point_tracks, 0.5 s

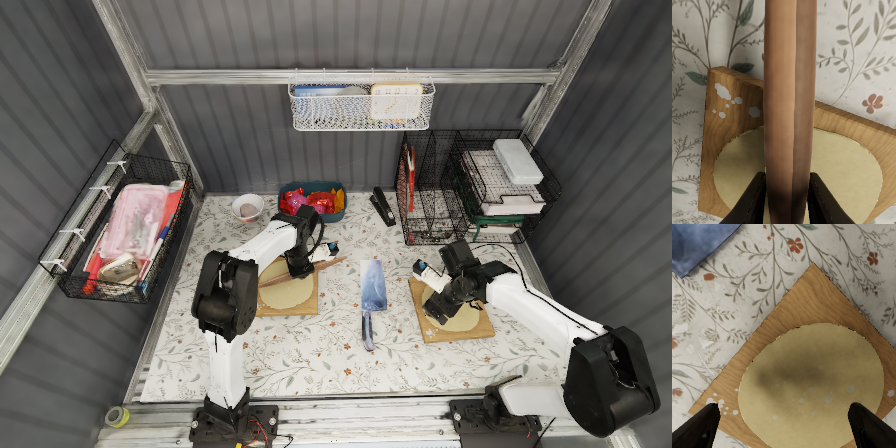R 281 207 860, -9 40 91, 68 -64 35, 88. L -105 142 949, -2 55 84, 35 79 -51, 27. Camera 882, -1 -63 -77
0: (459.2, 290.8, 0.751)
1: (427.9, 314.8, 0.841)
2: (450.5, 286.0, 0.879)
10: (297.3, 252.6, 0.848)
11: (303.1, 278.4, 0.937)
12: (298.6, 264.8, 0.961)

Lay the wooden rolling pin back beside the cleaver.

0: (459.1, 290.8, 0.751)
1: (427.9, 314.9, 0.841)
2: (450.4, 286.1, 0.879)
10: (315.0, 255.9, 0.821)
11: (320.5, 280.0, 0.913)
12: (311.3, 272.5, 0.926)
